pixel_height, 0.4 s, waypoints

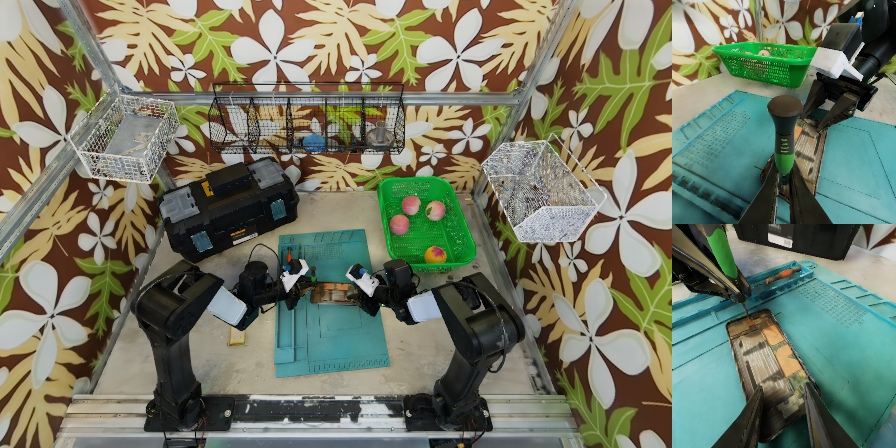R 52 862 436, -70 59 41, 50 0 87, 38. L -68 825 446, 88 29 39, 41 -2 -91, 10. Camera 886, 0 78 63, 100 0 0

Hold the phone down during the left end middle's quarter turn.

R355295016496501498501 L312291054493545496490
